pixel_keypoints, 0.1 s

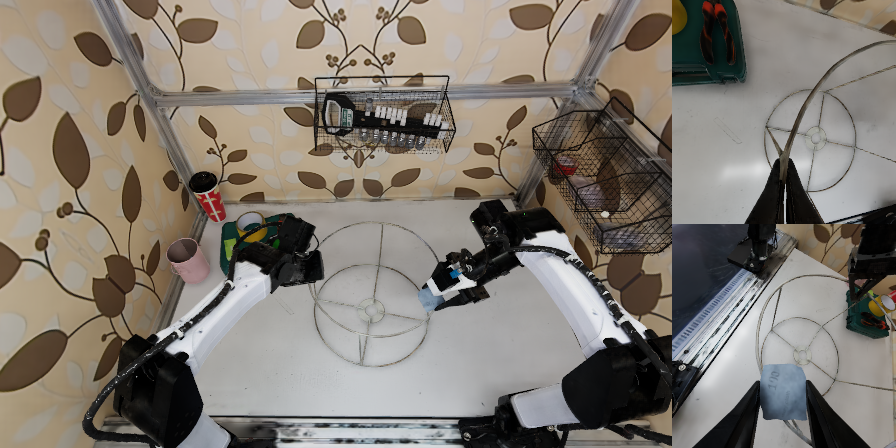R 203 148 694, -67 57 47, -39 -81 43, 44. L -59 113 817, 24 19 95, 96 -19 -21, 3. Camera 879, -4 -66 -75

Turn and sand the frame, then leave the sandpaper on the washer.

R648562500600613514595601487 L458545532484556517479557519
